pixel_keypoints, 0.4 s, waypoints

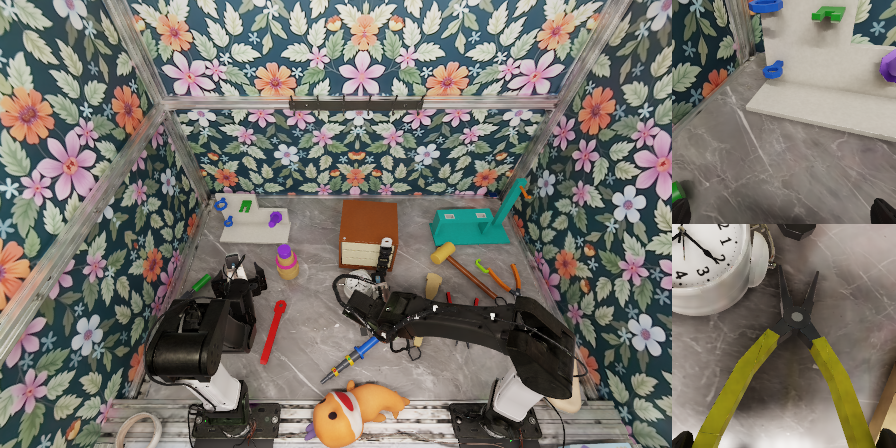R 134 247 854, 14 15 98, 97 -22 -10, 93. L -286 136 925, -31 -55 78, 95 -20 24, 93. Camera 889, -1 -64 -77

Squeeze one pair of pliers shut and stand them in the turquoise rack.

R557637495531650482568613510 L407614500
